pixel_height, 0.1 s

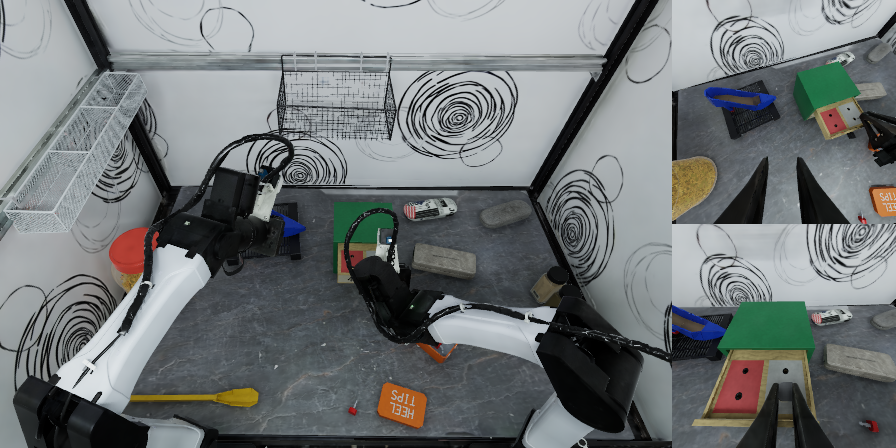R 103 700 485, 0 42 91, 100 1 0, 15. L -120 577 473, 24 71 66, 94 0 -34, 30. Camera 861, 1 76 64, 100 -1 0

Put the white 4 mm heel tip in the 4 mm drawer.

R379263149499501499485 L272229285500500500501
